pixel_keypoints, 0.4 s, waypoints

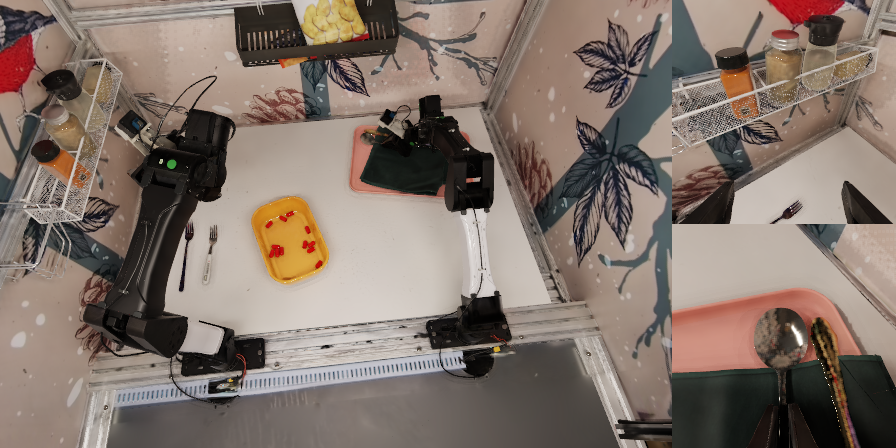R 162 -261 1189, -67 2 74, 39 -84 37, 6. L -365 -123 710, -84 -21 50, 44 -79 42, 69. Camera 945, -2 -48 -88

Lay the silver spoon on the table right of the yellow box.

R586360447553374453555369450 L352418500328379502296433498
